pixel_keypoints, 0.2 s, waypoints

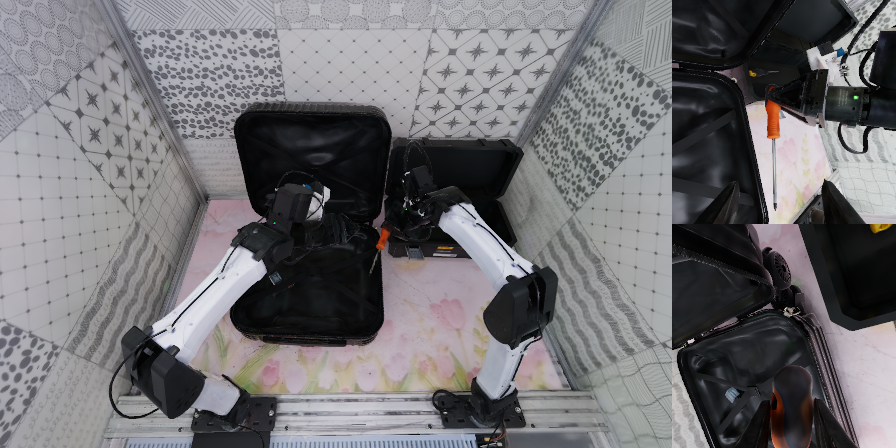R 152 12 865, -35 25 90, 81 57 16, 29. L 21 16 725, 71 -3 70, 68 -22 -70, 55. Camera 895, 0 -62 -78

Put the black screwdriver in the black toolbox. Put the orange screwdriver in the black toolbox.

R606474510583487522587495512 L443529467496528480471539479
